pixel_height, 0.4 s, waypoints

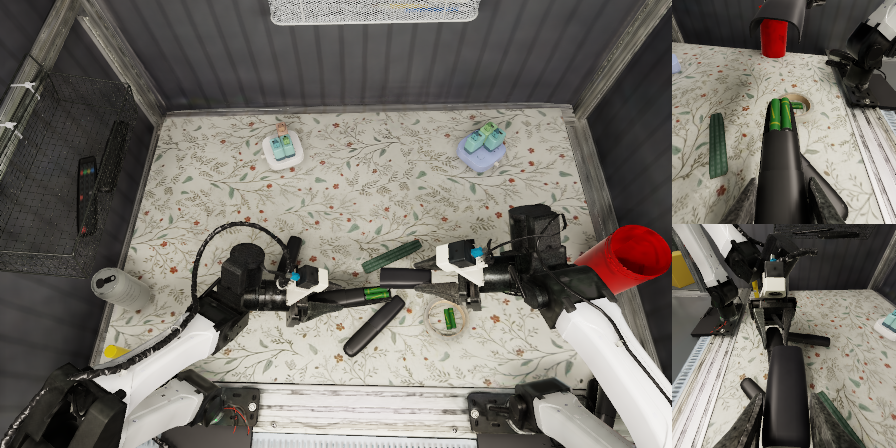R 104 644 201, -95 30 7, 7 0 100, 32. L -49 735 193, 95 32 4, 6 -4 -100, 33. Camera 868, -6 90 43, 100 6 0

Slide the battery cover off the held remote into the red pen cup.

R454270230482541486468 L351283131502458506467
